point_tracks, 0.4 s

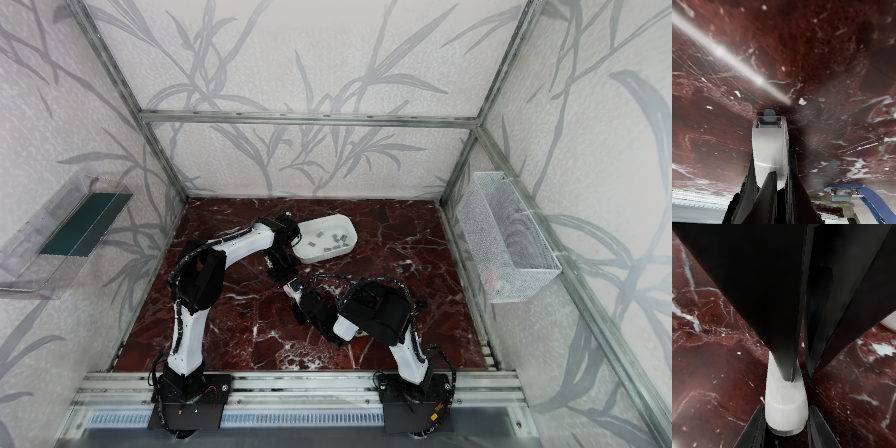R -134 249 939, -58 -22 78, 76 -50 42, 28. L -149 204 930, 22 79 57, 71 -53 46, 11. Camera 901, 3 -63 -78
0: (315.1, 314.4, 0.845)
1: (290.7, 301.8, 0.928)
2: (302.2, 293.2, 0.949)
10: (279.5, 258.9, 0.862)
11: (295.2, 281.8, 0.937)
12: (288.0, 287.5, 0.923)

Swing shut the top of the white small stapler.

0: (315.7, 315.4, 0.847)
1: (292.4, 303.2, 0.934)
2: (302.5, 295.4, 0.952)
10: (278.9, 260.4, 0.859)
11: (294.7, 283.9, 0.932)
12: (287.7, 289.6, 0.918)
